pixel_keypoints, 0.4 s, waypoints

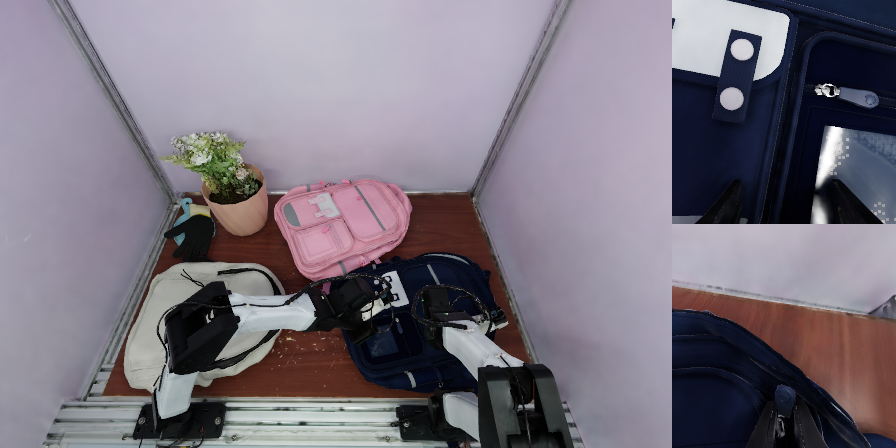R 370 291 815, 80 26 54, 20 74 -64, 10. L 88 264 860, 53 34 77, 39 71 -58, 57. Camera 876, -1 -64 -77

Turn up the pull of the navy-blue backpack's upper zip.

R615664500639657504648680494 L507645516533673516523640512
